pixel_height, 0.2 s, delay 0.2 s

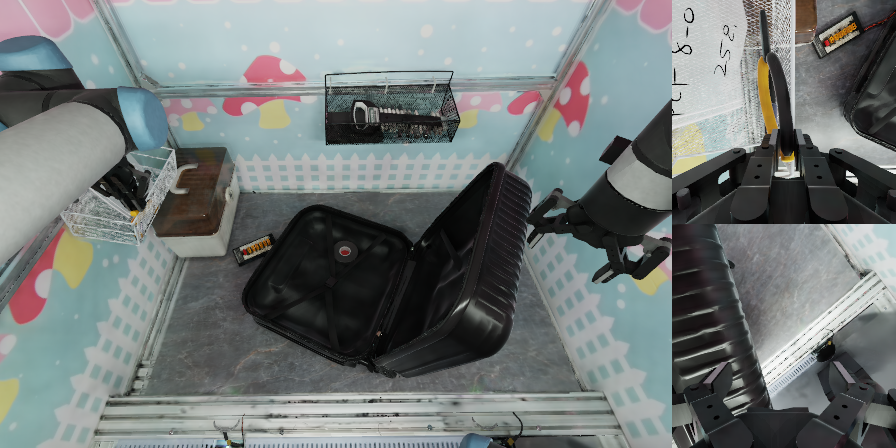R 339 401 254, 0 100 2, 75 1 -66, 85. L -418 474 440, -1 100 -1, 100 1 -2, 13. Camera 880, 0 78 63, 100 1 0

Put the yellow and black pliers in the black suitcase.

L130198418500500500487
